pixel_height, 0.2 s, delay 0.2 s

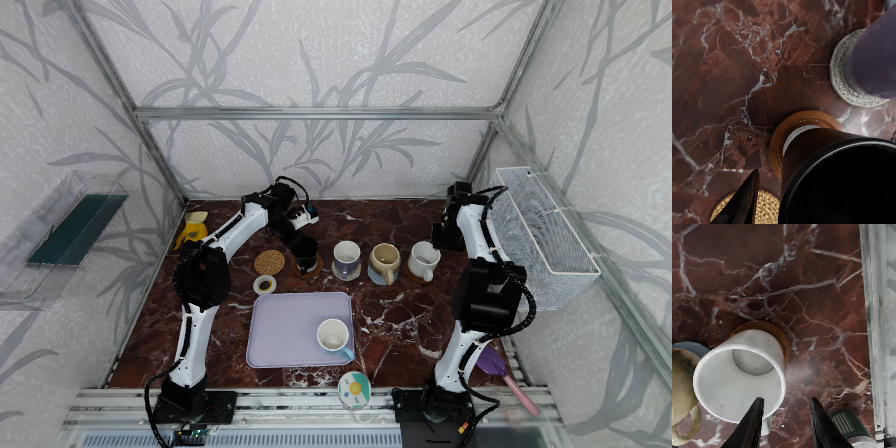R 331 742 517, 8 98 17, 97 -4 -24, 38. L -124 795 579, 36 92 14, 55 -9 -83, 38. Camera 883, 0 77 64, 100 0 0

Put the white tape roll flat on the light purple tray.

R444248141500500500501 L298242099498501499501
